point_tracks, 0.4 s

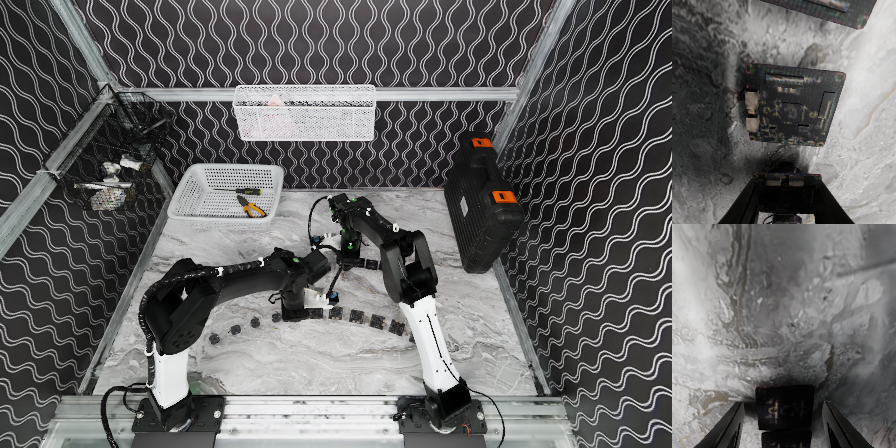R 34 116 1019, -8 63 77, 10 -76 64, 56. L -112 249 896, -5 61 79, 14 79 -60, 37. Camera 879, 0 -63 -78
0: (350.9, 237.7, 0.926)
1: (345.7, 270.8, 0.994)
2: (347.6, 250.6, 1.043)
10: (293.5, 294.4, 0.802)
11: (296.5, 323.2, 0.879)
12: (295.2, 303.7, 0.913)

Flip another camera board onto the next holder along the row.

0: (350.9, 237.9, 0.927)
1: (345.7, 267.4, 1.003)
2: (347.0, 253.9, 1.036)
10: (293.5, 294.4, 0.802)
11: (296.9, 327.5, 0.872)
12: (295.0, 299.6, 0.921)
